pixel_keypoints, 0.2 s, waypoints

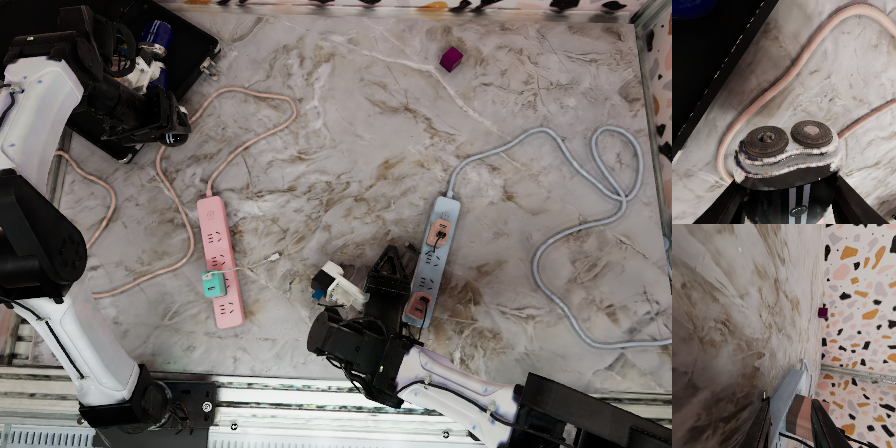R 89 57 722, 19 -79 59, 10 -58 -81, 28. L -290 -163 757, 31 15 94, 94 -19 -28, 56. Camera 769, -1 -23 -97

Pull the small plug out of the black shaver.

R544690415550590428558566417 L235307490306344502277341492
